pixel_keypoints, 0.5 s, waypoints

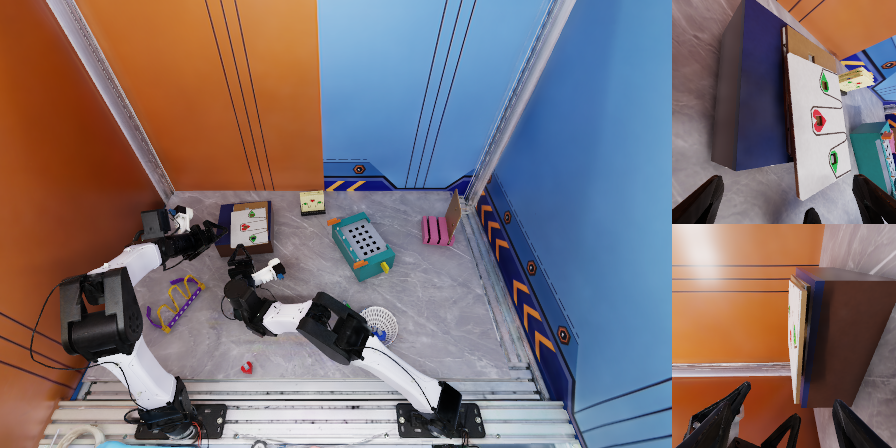R -275 94 941, -21 -74 64, 2 66 75, 71. L -370 43 962, 46 -11 88, 74 -49 -46, 92. Camera 879, 0 -65 -76

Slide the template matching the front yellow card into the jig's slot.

R409599520404532514412561521 L344531500391507498368534502
